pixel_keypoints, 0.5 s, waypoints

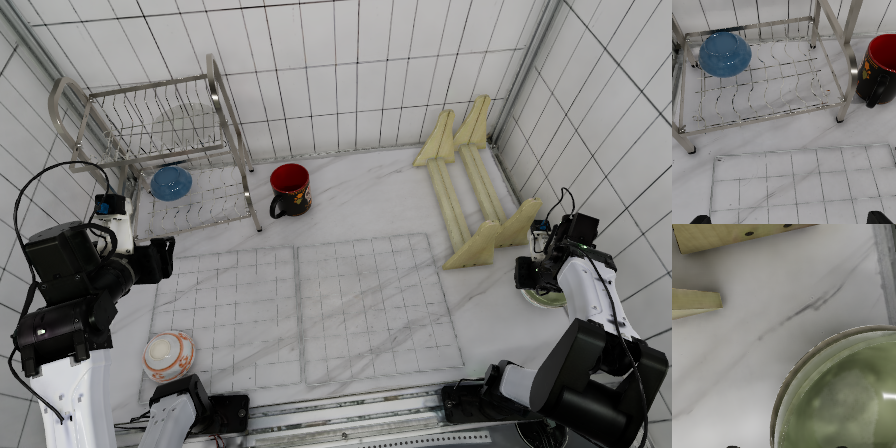R 438 122 837, 13 23 96, 99 7 -15, 44. L -332 35 653, -2 -36 93, 100 -5 0, 69. Camera 864, -3 -55 -83

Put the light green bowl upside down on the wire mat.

R709576518675581515701585516 L276579499340528499288532501
